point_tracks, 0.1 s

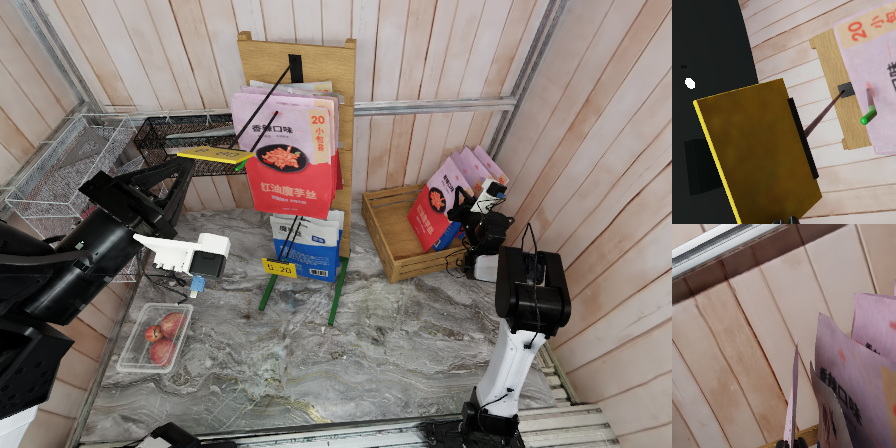R 347 -94 912, -12 -84 53, 91 12 40, 3. L -179 -67 381, 54 -76 36, -21 29 93, 2. Camera 858, -1 -66 -75
0: (474.9, 226.6, 0.848)
1: (456.7, 189.9, 0.908)
2: (463.0, 191.2, 0.917)
10: (101.1, 247.7, 0.338)
11: (185.1, 171.2, 0.392)
12: (180.8, 162.6, 0.371)

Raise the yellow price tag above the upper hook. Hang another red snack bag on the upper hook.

0: (478.2, 218.3, 0.824)
1: (459.5, 181.5, 0.885)
2: (465.2, 182.8, 0.893)
10: (100.8, 247.6, 0.338)
11: (184.9, 171.0, 0.391)
12: (180.6, 162.6, 0.371)
